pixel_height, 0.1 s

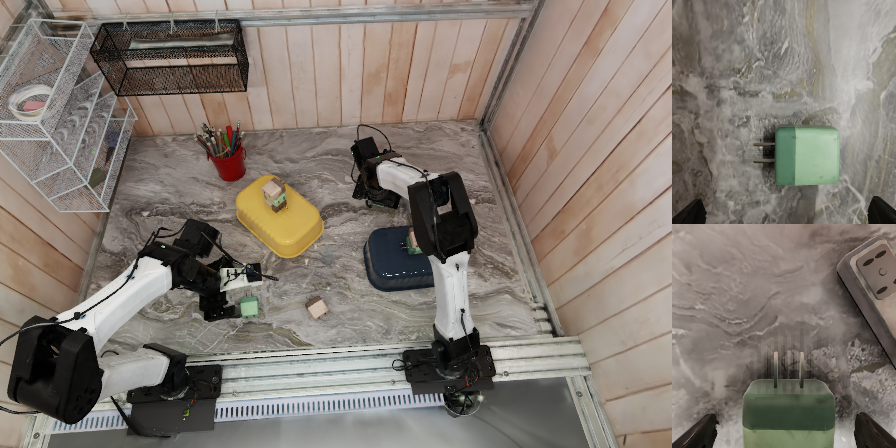R 112 929 656, 13 92 36, 95 -1 -32, 79. L -243 886 347, 37 93 6, 17 0 -99, 92. Camera 948, -1 85 52, 100 1 0

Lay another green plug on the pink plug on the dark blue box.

R379197019500500500499 L235299063498500499501
